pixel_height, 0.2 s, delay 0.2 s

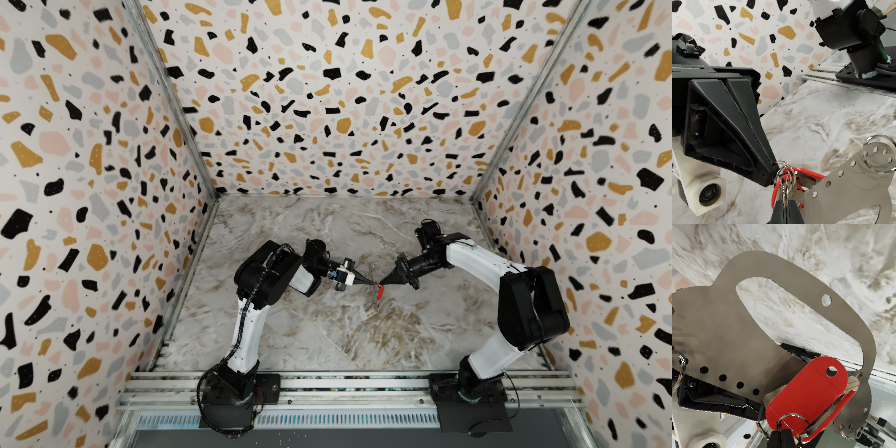R 162 737 401, -82 55 -15, 49 55 -68, 2. L 118 747 403, 94 0 -35, -29 55 -78, 2. Camera 874, 2 76 64, 100 -3 0

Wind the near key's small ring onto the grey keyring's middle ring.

R385279137496473479498 L371281128500497500498
